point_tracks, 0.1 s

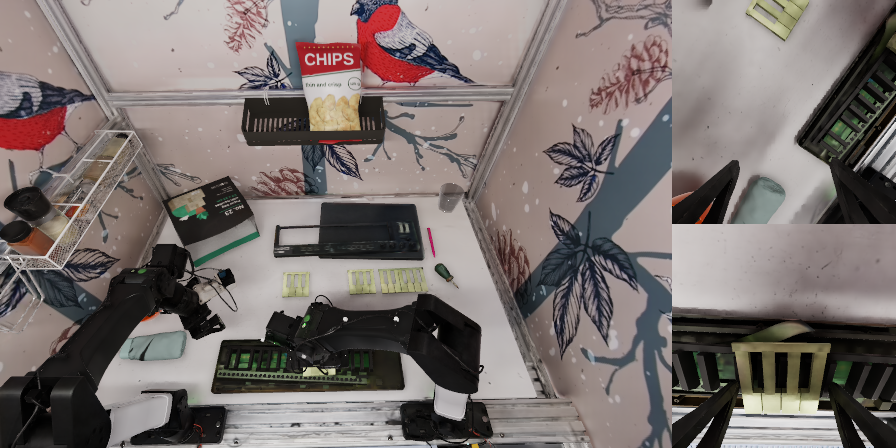R -40 334 798, 1 54 84, 100 -4 1, 89. L -311 224 807, 28 47 84, 59 61 -54, 89. Camera 874, 0 -65 -76
0: (316.8, 348.0, 0.697)
1: (297.9, 359.4, 0.797)
2: (341.6, 357.2, 0.798)
10: (179.7, 300.3, 0.706)
11: (221.1, 330.0, 0.778)
12: (204.7, 297.2, 0.836)

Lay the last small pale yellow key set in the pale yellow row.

0: (316.3, 348.6, 0.701)
1: (297.2, 359.9, 0.801)
2: (340.9, 357.8, 0.803)
10: (179.7, 300.2, 0.706)
11: (221.1, 330.1, 0.777)
12: (204.6, 297.2, 0.836)
